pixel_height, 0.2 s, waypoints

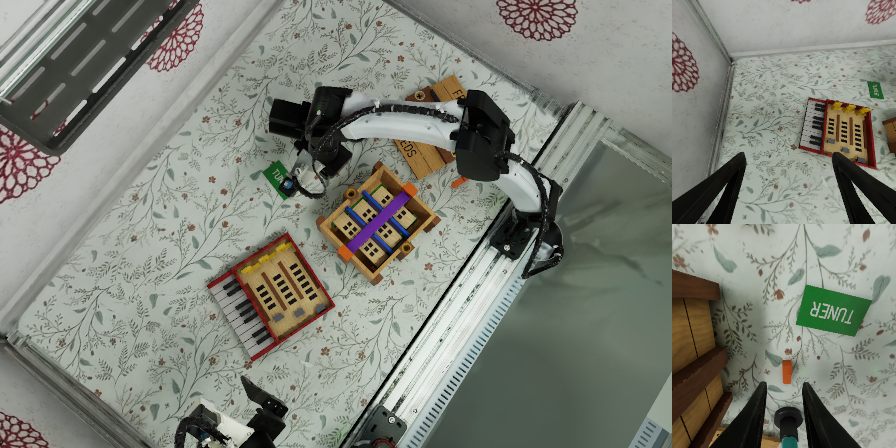R -32 921 301, -8 99 -7, -76 -2 65, 35. L -173 757 -151, -57 64 51, 67 1 75, 89. Camera 985, 0 98 19, 100 0 0

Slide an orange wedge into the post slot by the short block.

R322164049502500496501 L227407227500500500501
